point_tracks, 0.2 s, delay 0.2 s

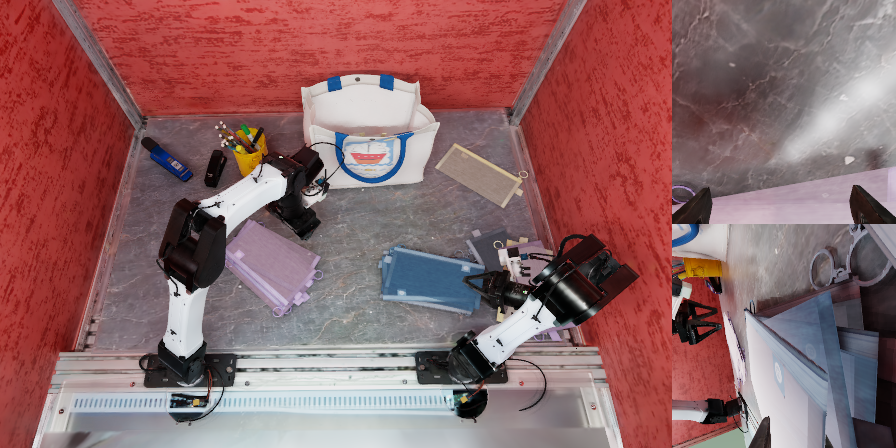R 319 141 980, -79 -17 59, 40 57 71, 22. L -104 6 1041, 0 46 89, 73 60 -32, 83. Camera 982, -1 -47 -88
0: (522.6, 297.1, 0.910)
1: (467.9, 279.0, 0.965)
2: (470.9, 287.3, 0.995)
10: (290.2, 202.0, 0.935)
11: (309.4, 238.7, 1.024)
12: (281.1, 214.1, 1.057)

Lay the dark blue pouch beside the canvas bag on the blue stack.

0: (521.7, 297.4, 0.909)
1: (466.8, 279.3, 0.962)
2: (469.7, 288.1, 0.993)
10: (290.3, 202.1, 0.935)
11: (309.5, 238.8, 1.024)
12: (281.1, 214.1, 1.057)
